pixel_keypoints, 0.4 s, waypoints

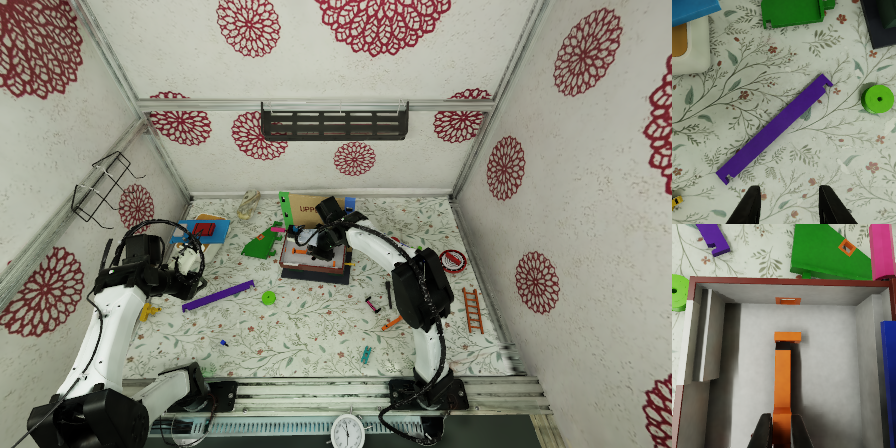R -81 83 896, -56 36 75, 12 -86 50, 9. L -383 160 778, 17 20 96, 94 26 -22, 34. Camera 879, 0 -64 -77

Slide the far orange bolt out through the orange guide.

R495521502475542506475534500 L329586500371592499353581501
